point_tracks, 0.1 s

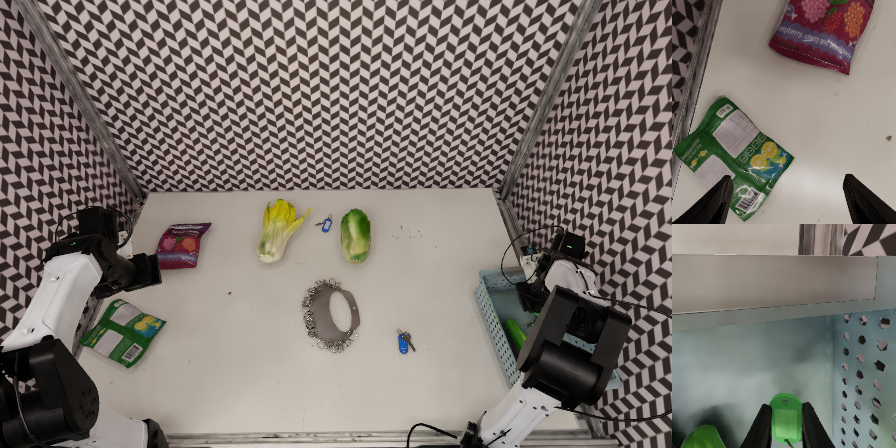R 478 187 914, 25 42 87, 96 -20 -18, 20. L -443 129 857, -10 33 94, 95 -25 19, 82. Camera 883, -1 -64 -77
0: (547.8, 288.7, 0.809)
1: (527.3, 303.7, 0.918)
2: (545.1, 300.8, 0.910)
10: (114.6, 270.0, 0.744)
11: (161.6, 275.6, 0.867)
12: (114.0, 288.1, 0.847)

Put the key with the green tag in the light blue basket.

0: (551.4, 289.1, 0.816)
1: (532.2, 301.8, 0.926)
2: (545.3, 299.6, 0.920)
10: (114.6, 270.1, 0.744)
11: (161.7, 275.7, 0.867)
12: (113.9, 288.2, 0.847)
